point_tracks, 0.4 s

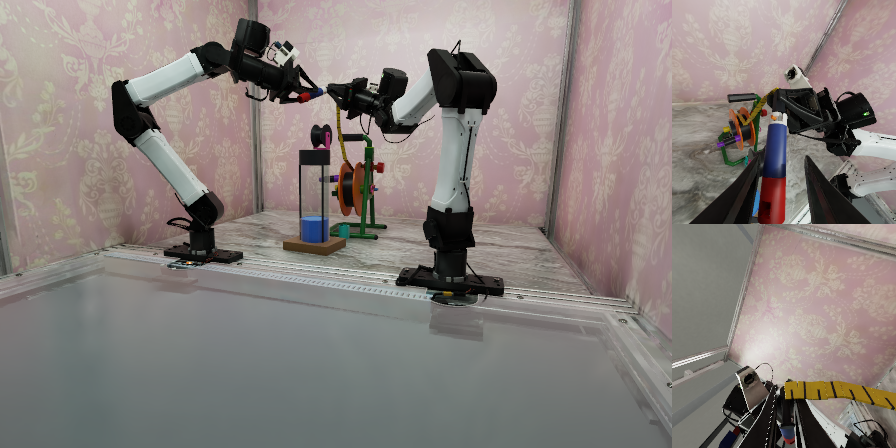R -11 -370 1073, -81 -44 38, -13 78 62, 15. L -70 -341 1017, 82 16 55, 57 -21 -79, 45. Camera 273, 0 -98 -19
0: (369.0, 103.3, 1.027)
1: (332.8, 82.8, 1.062)
2: (331.2, 95.5, 1.084)
10: (266.8, 75.9, 0.951)
11: (315.8, 86.7, 0.991)
12: (302.8, 98.7, 1.042)

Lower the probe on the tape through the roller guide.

0: (369.0, 103.9, 1.027)
1: (331.6, 86.3, 1.063)
2: (330.7, 93.5, 1.075)
10: (267.0, 75.5, 0.951)
11: (315.8, 85.9, 0.993)
12: (302.8, 98.0, 1.044)
